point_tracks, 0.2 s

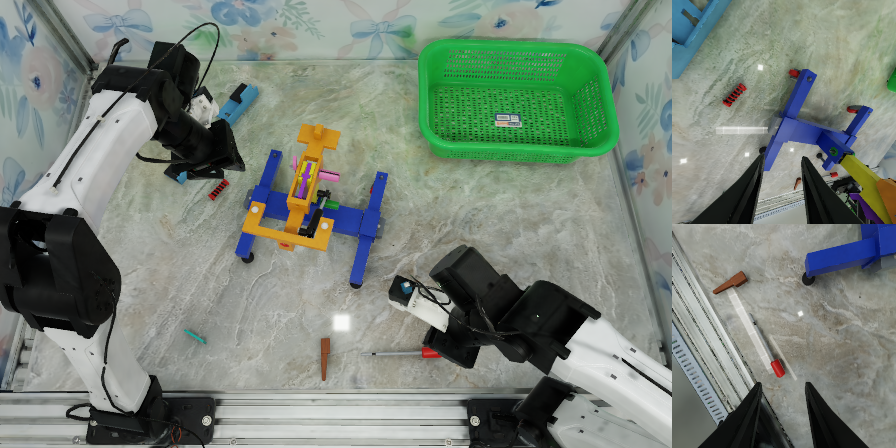R 153 162 724, -28 27 92, 44 -82 37, 45. L -183 -95 801, 34 29 89, 92 -27 -27, 40. Camera 844, -1 -39 -92
0: (478.6, 322.9, 0.613)
1: (427.3, 347.8, 0.712)
2: (442.4, 309.8, 0.736)
10: (185.1, 136.3, 0.694)
11: (244.5, 163.2, 0.793)
12: (214.4, 173.8, 0.809)

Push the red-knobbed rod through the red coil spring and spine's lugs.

0: (492.0, 331.2, 0.639)
1: (440.0, 361.7, 0.730)
2: (442.5, 320.2, 0.756)
10: (185.4, 140.9, 0.723)
11: (236.9, 171.0, 0.826)
12: (206.5, 171.8, 0.841)
